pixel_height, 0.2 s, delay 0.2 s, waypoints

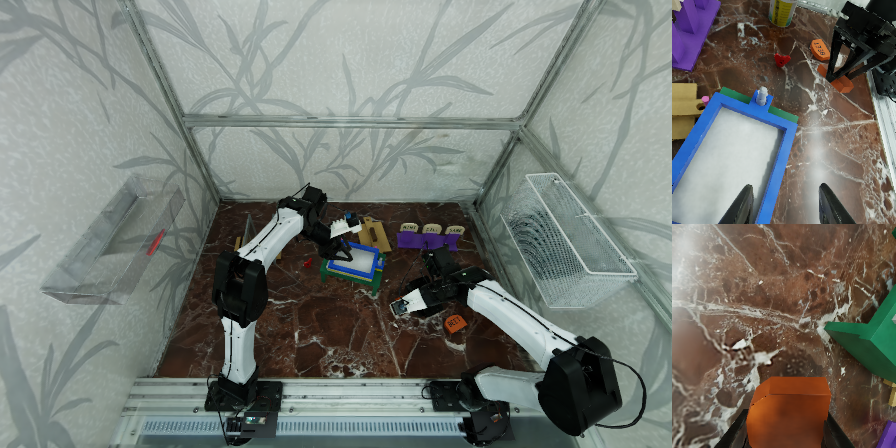R 222 776 343, -39 90 18, -35 -32 88, 43. L 40 691 460, 74 65 -15, 3 -25 -97, 42. Camera 886, 1 77 64, 100 -1 0

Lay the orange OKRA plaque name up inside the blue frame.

R386268222537476570457 L343240264474484448501
